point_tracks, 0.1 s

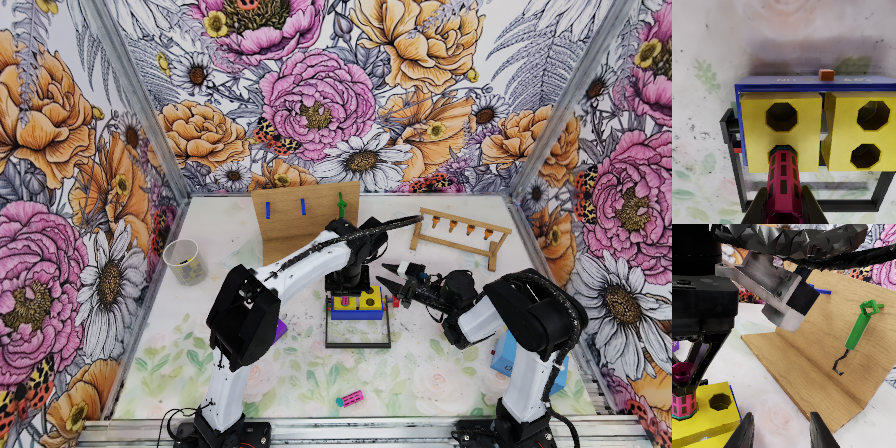R 119 123 874, -88 -37 31, 47 -81 36, 33. L 25 172 866, -1 58 81, 100 1 0, 19. Camera 880, 0 -65 -76
0: (430.0, 293.8, 0.836)
1: (379.4, 282.3, 0.864)
2: (388.2, 264.2, 0.883)
10: (347.8, 270.4, 0.769)
11: (354.0, 293.4, 0.867)
12: (338.0, 293.3, 0.866)

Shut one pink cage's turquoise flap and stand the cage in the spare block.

0: (429.9, 293.8, 0.836)
1: (379.3, 282.5, 0.864)
2: (388.3, 264.0, 0.883)
10: (347.1, 272.9, 0.777)
11: (350.7, 295.3, 0.875)
12: (340.5, 295.3, 0.875)
